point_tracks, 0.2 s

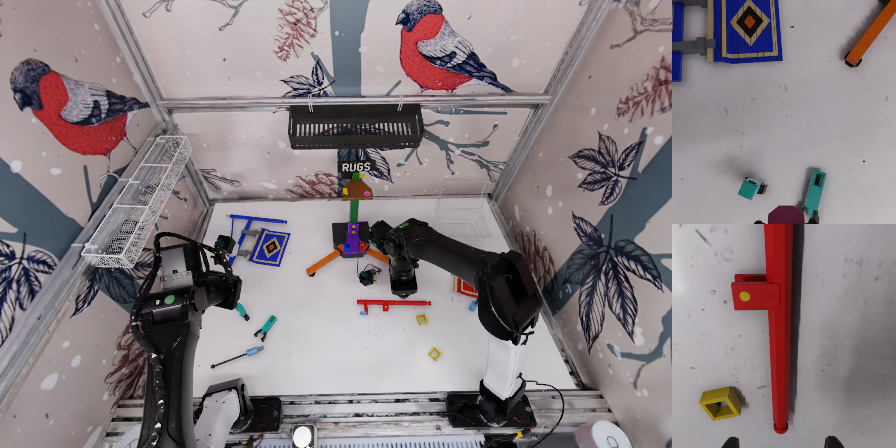R 191 187 869, 17 64 75, 2 -76 65, 35. L -241 141 722, 17 3 99, 97 17 -17, 14. Camera 876, -1 -65 -76
0: (402.5, 266.8, 0.779)
1: (404.0, 298.2, 0.851)
2: (401.7, 280.7, 0.887)
10: (204.9, 293.1, 0.604)
11: (241.3, 284.9, 0.719)
12: (228.2, 282.0, 0.725)

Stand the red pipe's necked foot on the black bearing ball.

0: (402.5, 268.8, 0.789)
1: (403.8, 299.7, 0.860)
2: (401.5, 282.3, 0.897)
10: (204.8, 293.3, 0.604)
11: (238.5, 284.3, 0.720)
12: (230.8, 282.5, 0.724)
